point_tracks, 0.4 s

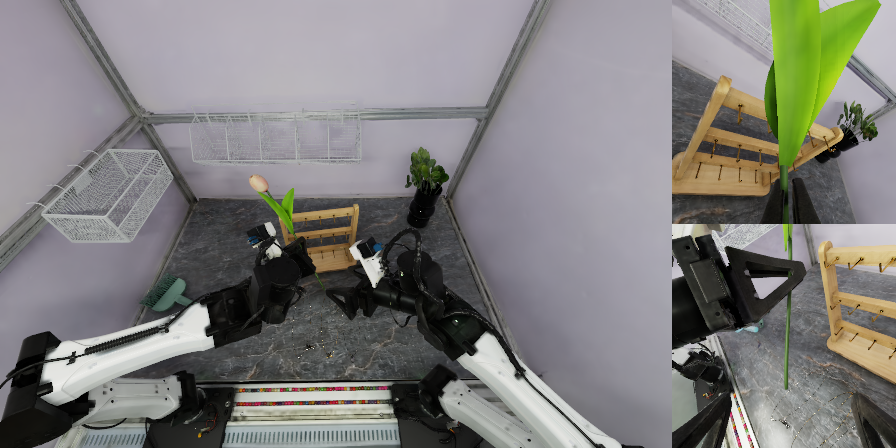R 15 130 557, -84 -8 54, 53 -37 76, 93. L -85 46 591, 17 -60 78, 80 -38 -46, 4. Camera 791, 0 -64 -77
0: (393.9, 294.1, 0.492)
1: (328.8, 296.5, 0.514)
2: (354.7, 268.7, 0.601)
10: (283.6, 282.4, 0.497)
11: (304.1, 241.3, 0.585)
12: (296.6, 244.8, 0.596)

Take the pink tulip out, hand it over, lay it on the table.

0: (382.8, 291.7, 0.504)
1: (325.1, 287.9, 0.541)
2: (342.0, 271.3, 0.596)
10: (283.7, 282.4, 0.497)
11: (303.5, 241.7, 0.587)
12: (297.4, 244.5, 0.596)
